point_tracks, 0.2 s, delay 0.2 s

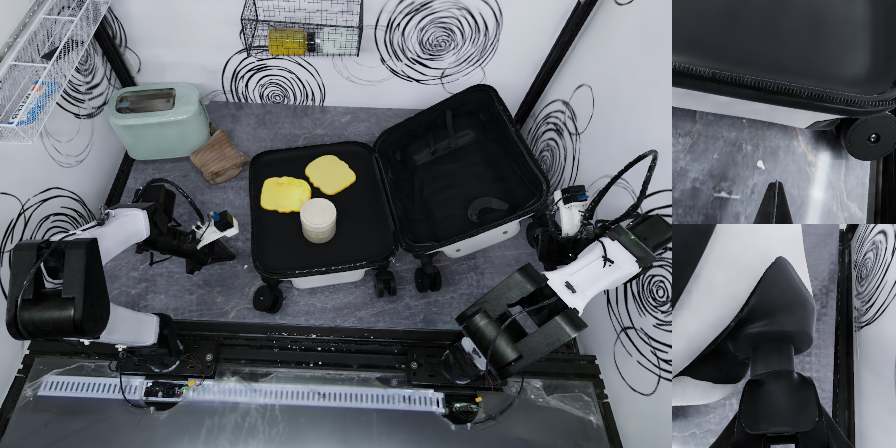R 429 21 817, -11 -27 96, 99 -9 8, 43. L -241 74 897, 72 29 63, 26 73 -64, 0. Camera 894, 2 -51 -86
0: (585.8, 254.2, 0.703)
1: (530.0, 235.7, 0.815)
2: (559.1, 232.8, 0.820)
10: (177.8, 242.8, 0.822)
11: (229.8, 260.2, 0.891)
12: (229.1, 253.3, 0.903)

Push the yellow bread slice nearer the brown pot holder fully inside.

0: (585.8, 254.1, 0.703)
1: (531.7, 235.5, 0.815)
2: (557.5, 232.9, 0.820)
10: (188.9, 236.7, 0.830)
11: (241.4, 249.3, 0.900)
12: (240.5, 241.6, 0.910)
